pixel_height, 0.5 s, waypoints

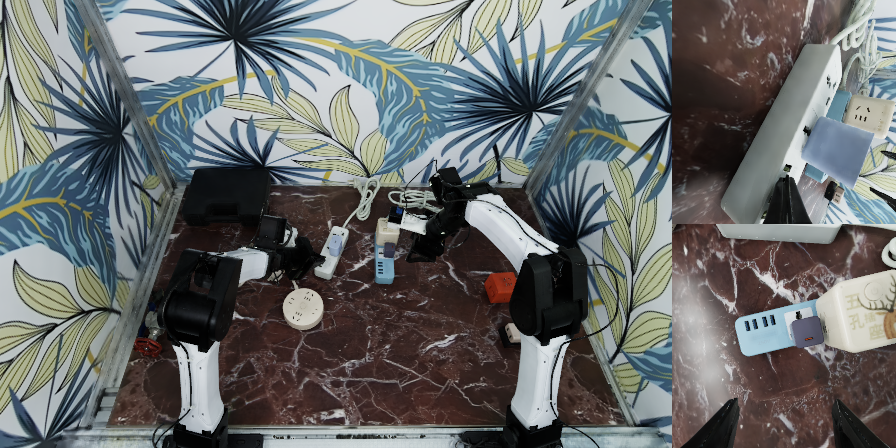R 209 776 541, -39 92 11, 28 0 96, 65. L -24 849 551, 71 60 37, 53 -80 29, 0. Camera 890, 2 78 62, 100 -2 0

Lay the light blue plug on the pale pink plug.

R349228134519517548499 L319262032496499502500
